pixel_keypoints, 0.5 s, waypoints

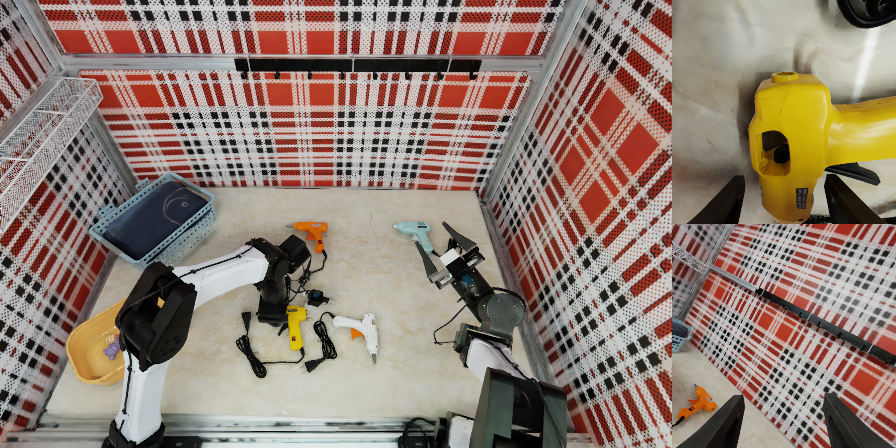R 195 27 740, -55 -80 24, 78 -59 -18, 57. L -150 223 943, -5 64 77, 0 77 -64, 57. Camera 894, 1 -64 -77

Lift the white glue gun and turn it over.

R635595500580538501614502499 L442579454443643454446596462
